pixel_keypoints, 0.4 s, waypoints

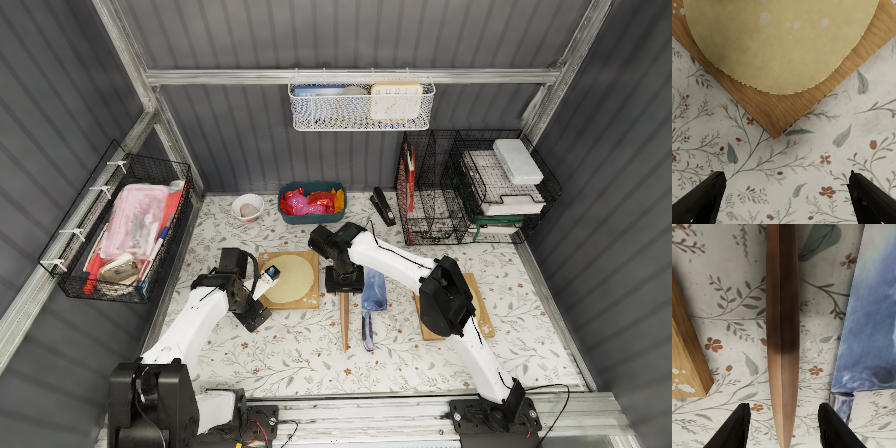R 24 193 901, 2 64 77, 100 -1 -2, 45. L -231 223 855, 1 39 92, 71 64 -28, 88. Camera 882, -1 -63 -77

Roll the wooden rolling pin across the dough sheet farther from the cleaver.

R509575528499607525518607526 L402611500428644500402602500
